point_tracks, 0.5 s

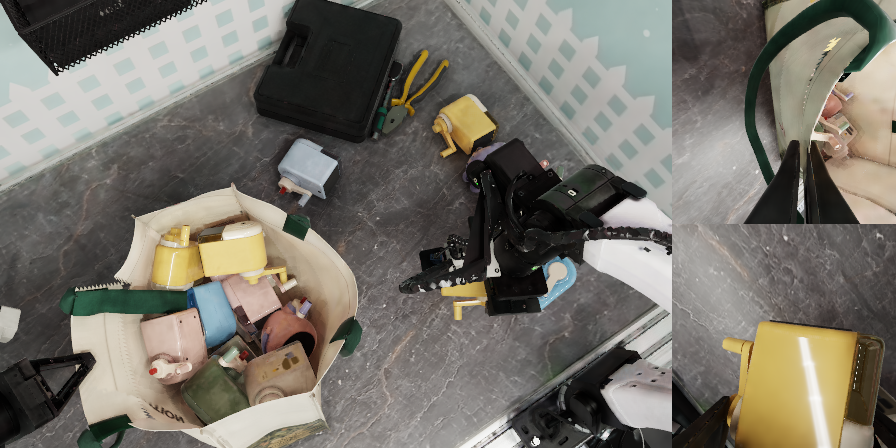R 204 72 745, -15 38 91, -12 -92 37, 86. L -287 159 616, 53 -33 78, 67 -40 -63, 4. Camera 820, 0 -35 -94
0: (526.5, 245.9, 0.635)
1: (494.4, 314.9, 0.725)
2: (477.2, 240.1, 0.764)
10: (-30.5, 431.1, 0.522)
11: (85.7, 362.1, 0.609)
12: (77.9, 367.1, 0.623)

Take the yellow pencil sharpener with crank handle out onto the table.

0: (518.7, 253.3, 0.664)
1: (494.9, 318.3, 0.753)
2: (476.9, 251.1, 0.793)
10: (-30.6, 431.1, 0.522)
11: (85.2, 362.5, 0.610)
12: (78.5, 366.8, 0.622)
